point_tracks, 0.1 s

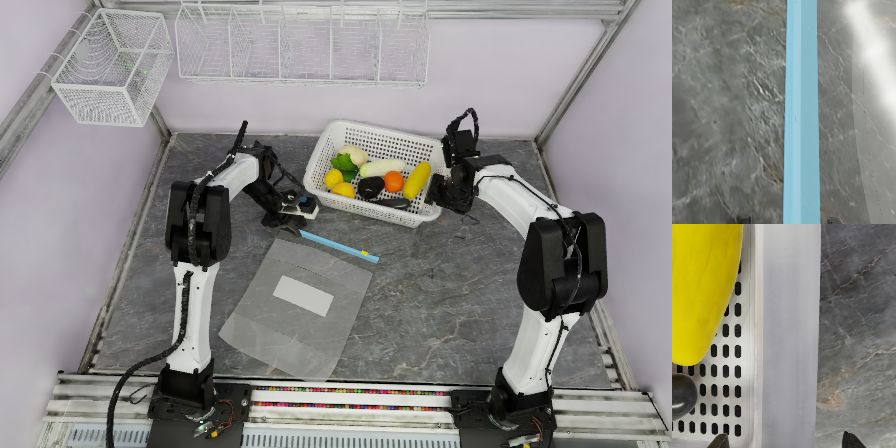R 261 -57 931, -2 16 99, 95 30 -3, 52. L -95 9 970, 57 61 55, -36 79 -49, 32. Camera 845, 0 -53 -85
0: (456.6, 188.8, 0.812)
1: (426.5, 196.7, 0.932)
2: (454.3, 205.3, 0.930)
10: (268.4, 197.8, 0.904)
11: (295.3, 235.7, 0.957)
12: (303.6, 219.7, 0.983)

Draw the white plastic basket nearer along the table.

0: (456.6, 188.7, 0.812)
1: (426.7, 196.7, 0.932)
2: (454.0, 205.2, 0.930)
10: (268.7, 198.9, 0.907)
11: (294.7, 236.7, 0.961)
12: (302.9, 221.2, 0.987)
